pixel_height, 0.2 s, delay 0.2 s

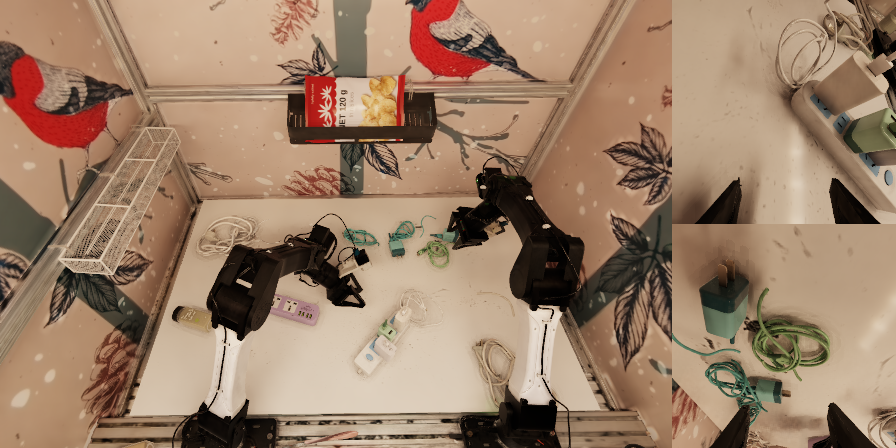R 341 782 602, -33 93 12, 12 17 -98, 54. L 57 828 440, 77 59 -23, 5 -43 -90, 61. Camera 882, -1 77 64, 100 1 0

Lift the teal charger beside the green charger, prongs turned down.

R466226076509528508499 L359296054500500500499
